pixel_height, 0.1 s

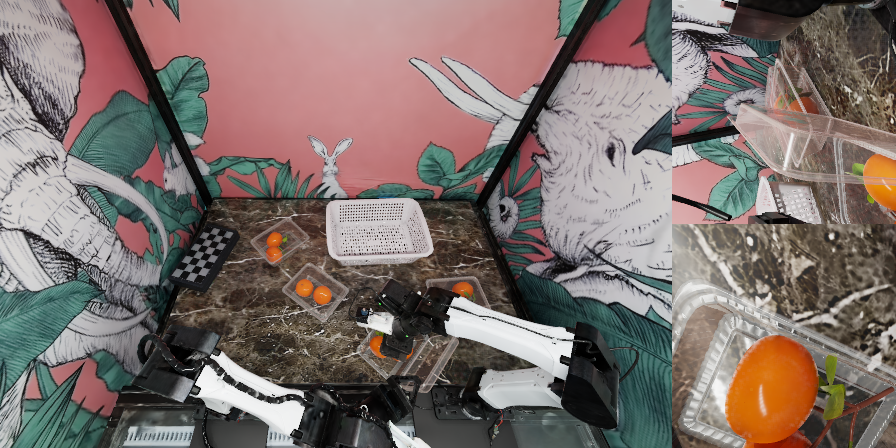R 151 781 259, -22 97 7, 30 0 95, 80. L 158 693 123, 79 36 49, -31 93 -18, 79. Camera 882, 1 77 64, 100 -1 0

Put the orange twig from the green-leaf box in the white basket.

R387338100500506500499 L406390189500500500501
